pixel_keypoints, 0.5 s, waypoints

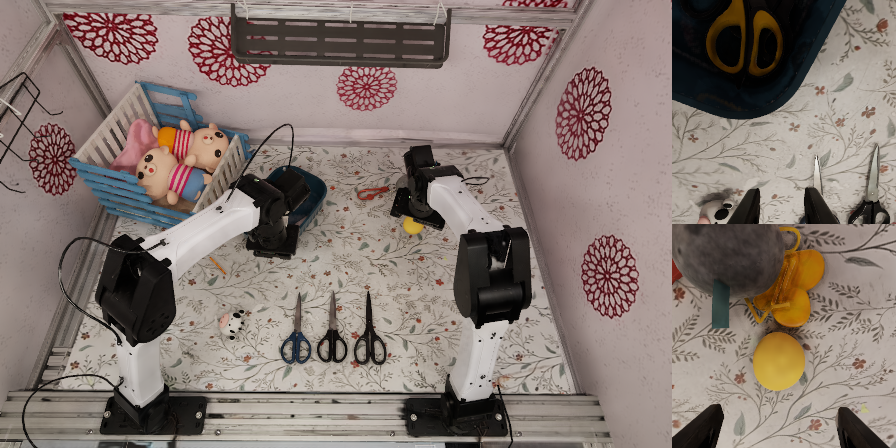R 202 -19 1002, 9 25 96, 94 30 -17, 79. L -129 67 908, 1 47 88, 99 10 -6, 27. Camera 918, 2 -53 -85

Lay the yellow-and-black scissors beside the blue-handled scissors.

R586466500561479501602498499 L433462557448509545433505547
